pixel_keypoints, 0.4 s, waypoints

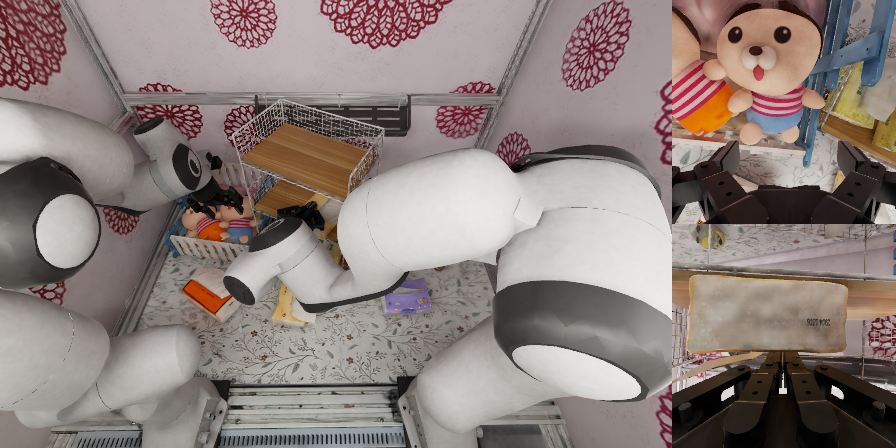R -64 -43 780, 31 -48 82, -95 -23 23, 2. L -328 -30 902, 21 55 81, 98 -15 -15, 85. Camera 878, 1 -65 -76

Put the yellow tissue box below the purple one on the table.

R447526474470489478466487476 L369447501408481500376489500
